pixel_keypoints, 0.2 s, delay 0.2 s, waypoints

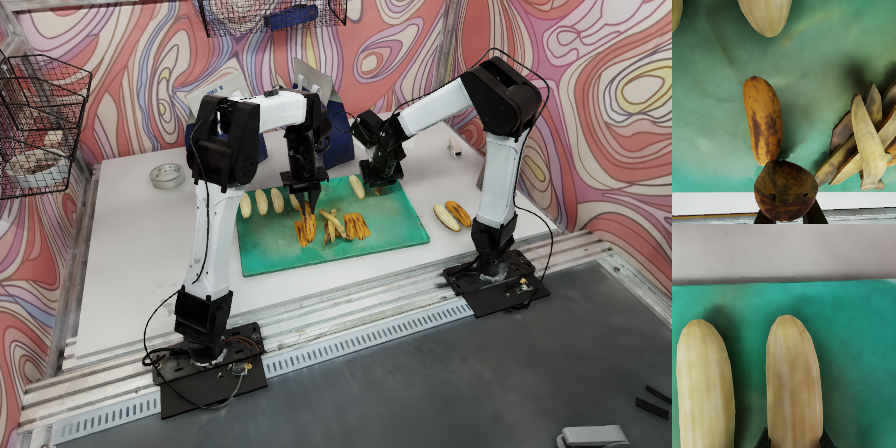R 107 -102 1116, -7 40 91, 98 -16 14, 24. L -66 -35 972, 6 86 51, 97 -18 18, 16. Camera 709, -1 -74 -67

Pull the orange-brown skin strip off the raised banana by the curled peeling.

R547407502533446501546442501 L467407500478477499466480501
